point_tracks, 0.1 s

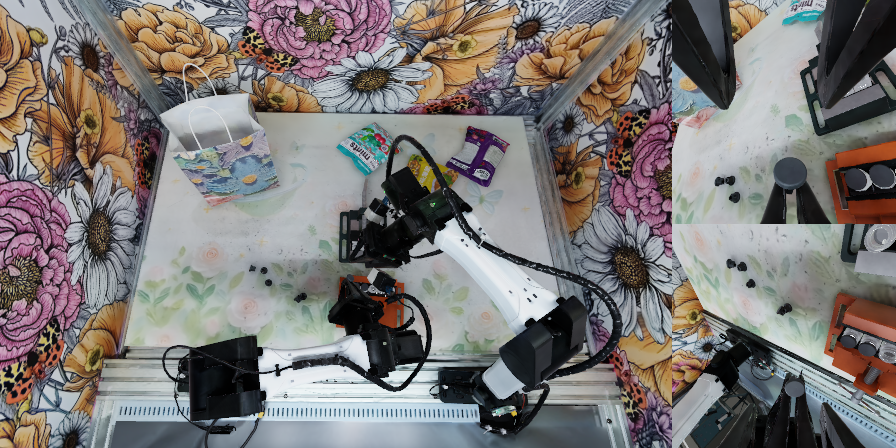R 56 78 752, -62 49 62, 78 31 53, 42. L 26 135 776, -19 -63 76, 81 33 48, 8. Camera 912, 1 -35 -94
0: (403.2, 233.9, 0.678)
1: (351.1, 256.6, 0.735)
2: (372.6, 264.1, 0.768)
10: (360.9, 331.9, 0.685)
11: (352.8, 286.8, 0.783)
12: (342.6, 283.6, 0.769)

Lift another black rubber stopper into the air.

0: (396.7, 238.6, 0.694)
1: (347.1, 263.8, 0.748)
2: (368.8, 271.5, 0.779)
10: (361.5, 330.7, 0.687)
11: (351.8, 284.3, 0.780)
12: (343.0, 281.8, 0.768)
